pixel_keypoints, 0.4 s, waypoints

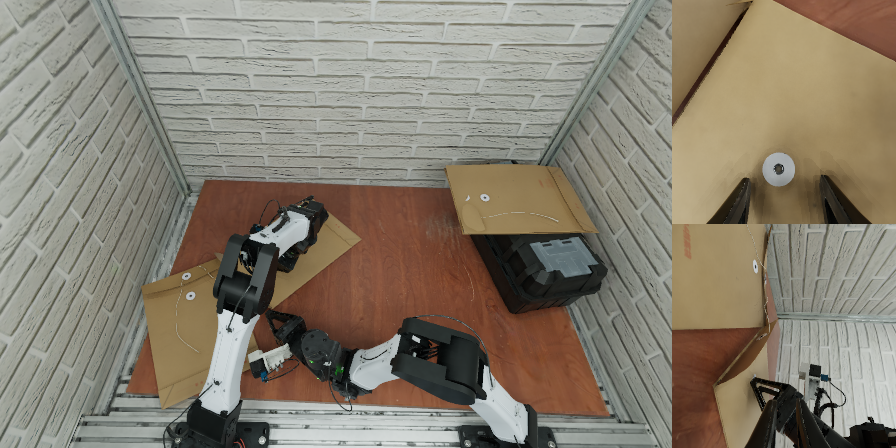R -152 220 847, -73 -46 50, -8 -68 -73, 16. L -171 103 1033, -52 39 76, 30 -74 60, 51. Camera 889, 1 -63 -78

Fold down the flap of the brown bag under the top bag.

R471686500438643497435634503 L457536511445542511434575505
